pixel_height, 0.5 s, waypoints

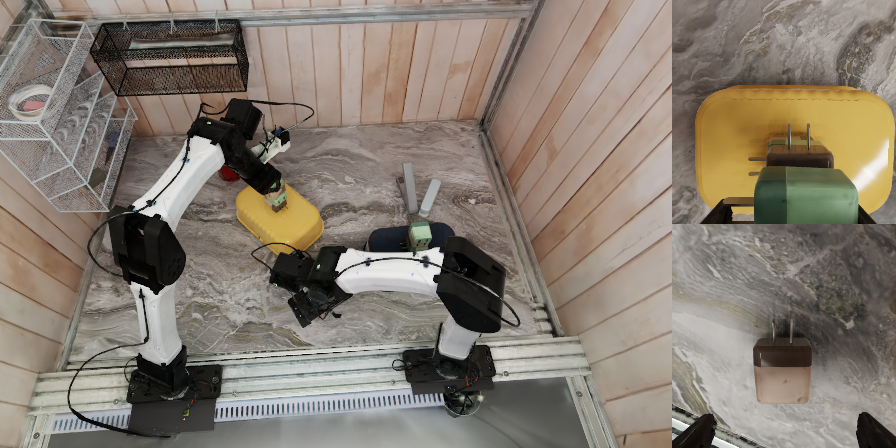R -47 879 324, -10 98 16, 83 -1 56, 81. L -176 779 602, 26 93 27, 73 -1 -68, 62. Camera 948, -1 85 52, 100 1 0

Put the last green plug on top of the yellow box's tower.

R319304066500500500501 L268180171501501500531
